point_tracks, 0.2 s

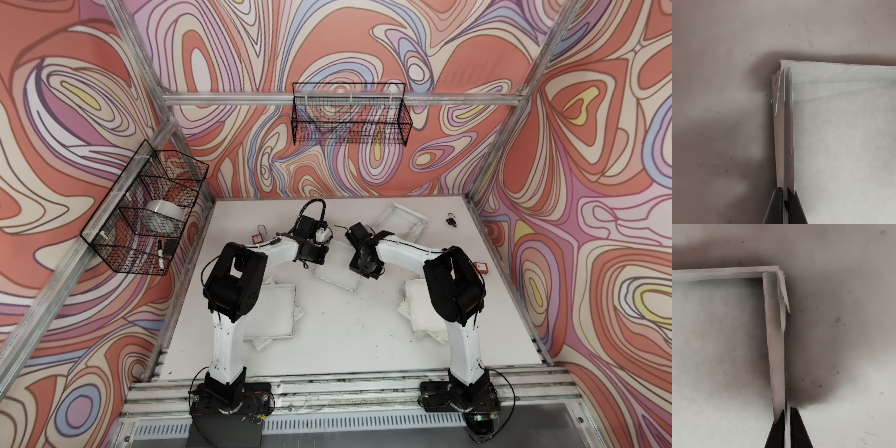R 95 169 969, -6 45 89, 89 42 -15, 4. L -54 116 1012, 33 24 91, 90 22 -38, 4. Camera 871, 1 -64 -77
0: (368.6, 260.8, 0.862)
1: (360.0, 270.5, 0.971)
2: (366.2, 273.6, 0.967)
10: (307.5, 250.6, 0.902)
11: (324.2, 256.3, 1.007)
12: (318.5, 254.6, 1.017)

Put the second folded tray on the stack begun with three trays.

0: (368.8, 260.7, 0.861)
1: (360.7, 270.7, 0.970)
2: (365.9, 273.3, 0.966)
10: (307.5, 250.6, 0.902)
11: (323.7, 256.2, 1.008)
12: (319.0, 254.7, 1.016)
